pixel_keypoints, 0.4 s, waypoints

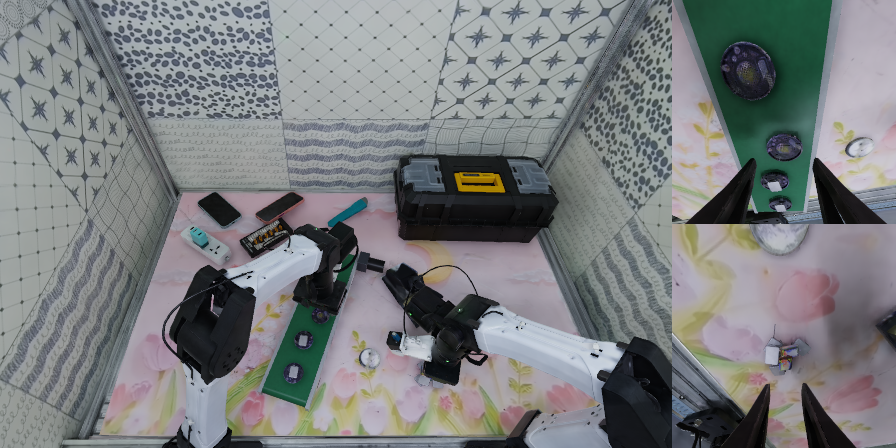R 215 311 815, -1 62 78, 32 -74 59, 29. L -36 195 886, -1 64 77, 94 27 -21, 56. Camera 887, 0 -64 -77

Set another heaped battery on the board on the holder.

R613687511599732510603704506 L484584500501632498469615501
